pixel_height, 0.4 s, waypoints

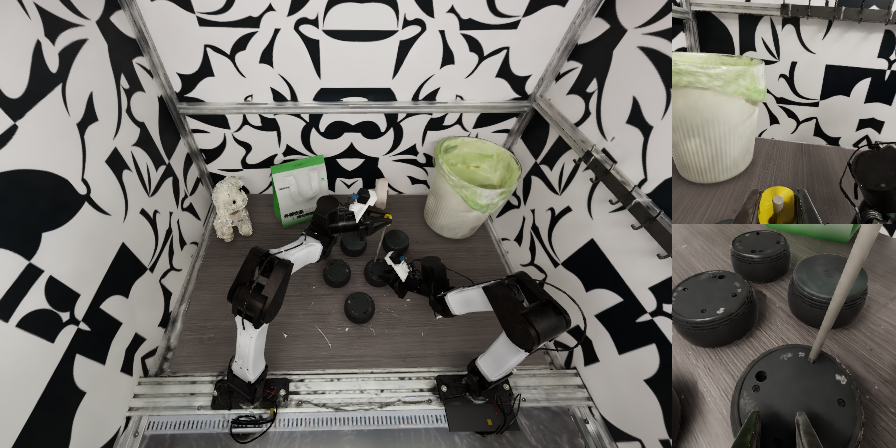R 181 842 465, -70 48 53, 61 1 80, 22. L 161 631 531, 99 -4 12, 12 -6 -99, 22. Camera 898, 2 78 63, 100 -2 0

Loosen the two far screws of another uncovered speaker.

R387278043494501496499 L383223261504503495478
